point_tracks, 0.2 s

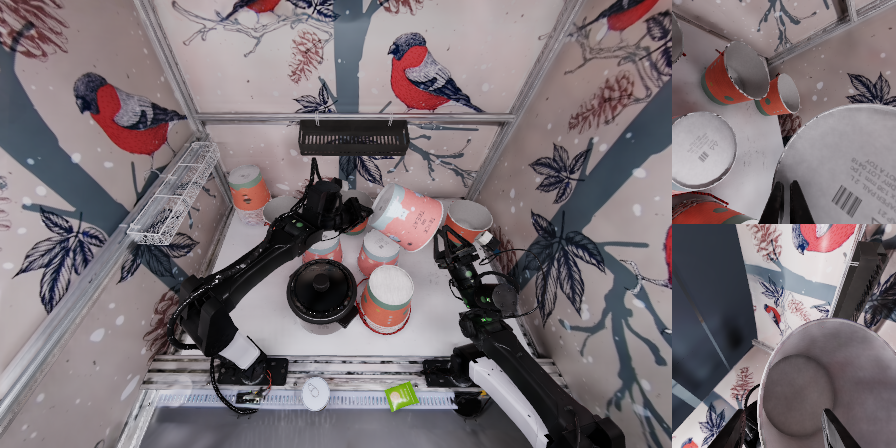R 271 21 631, -39 -91 17, 1 18 98, 50. L 93 -34 713, 80 -16 59, 49 -41 -77, 3. Camera 849, 0 -66 -75
0: (464.7, 276.4, 0.611)
1: (448.1, 230.0, 0.597)
2: (436.9, 234.0, 0.666)
10: (335.2, 218.3, 0.643)
11: (370.8, 210.5, 0.704)
12: (366.1, 214.1, 0.722)

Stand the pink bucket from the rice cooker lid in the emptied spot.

0: (461.8, 269.8, 0.605)
1: (446.3, 223.7, 0.581)
2: (433.9, 226.6, 0.651)
10: (335.2, 218.3, 0.643)
11: (370.6, 210.6, 0.705)
12: (366.3, 213.9, 0.722)
